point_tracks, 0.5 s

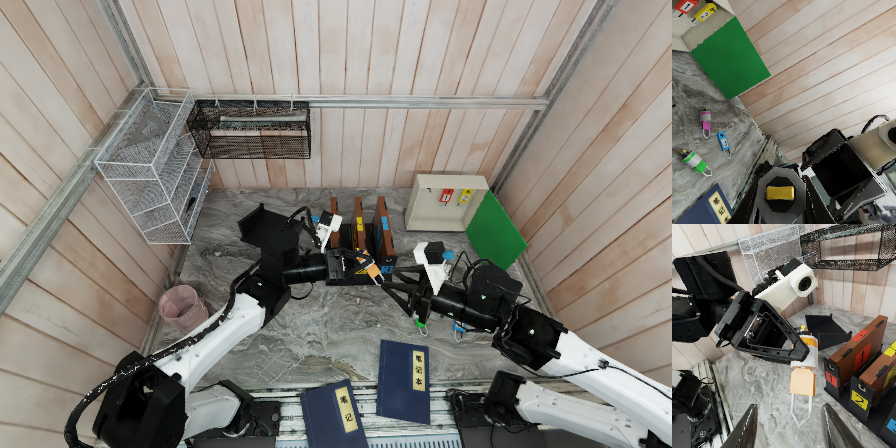R 114 112 633, -84 -27 47, 53 -48 70, 46. L 61 79 673, 97 -10 20, 18 -18 -97, 27. Camera 878, 1 -62 -78
0: (452.9, 302.2, 0.577)
1: (385.6, 289.7, 0.610)
2: (398.9, 270.1, 0.656)
10: (309.0, 267.9, 0.649)
11: (367.4, 260.2, 0.651)
12: (361.5, 261.6, 0.696)

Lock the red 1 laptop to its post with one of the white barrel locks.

0: (445.3, 300.3, 0.576)
1: (382.4, 282.6, 0.636)
2: (401.6, 265.6, 0.672)
10: (310.5, 259.5, 0.664)
11: (365.1, 254.6, 0.687)
12: (362.2, 257.2, 0.705)
